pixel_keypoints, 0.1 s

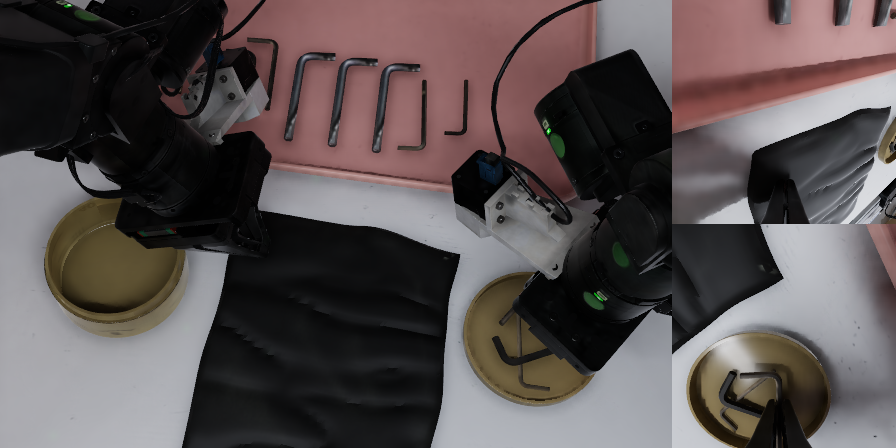R 155 67 725, -15 36 92, 68 -64 36, 3. L -60 12 752, 48 47 74, 86 -8 -51, 0. Camera 701, 3 -44 -90

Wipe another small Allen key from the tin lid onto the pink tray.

R756491441680590454699569451 L319403502426528504404531503
